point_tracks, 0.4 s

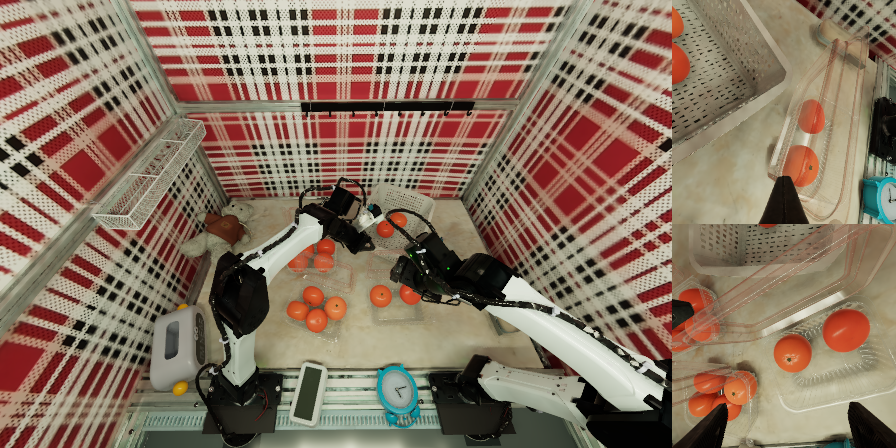R 195 150 626, -15 21 96, 88 47 4, 85. L 109 72 713, 74 43 53, 36 42 -84, 0. Camera 796, 0 -64 -77
0: (431.9, 279.8, 0.510)
1: (390.6, 269.9, 0.624)
2: (424.2, 287.7, 0.628)
10: (343.1, 231.5, 0.650)
11: (372.5, 248.8, 0.705)
12: (369.3, 245.6, 0.722)

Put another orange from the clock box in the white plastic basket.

0: (418.6, 293.3, 0.542)
1: (386.5, 275.3, 0.662)
2: (416.1, 297.8, 0.658)
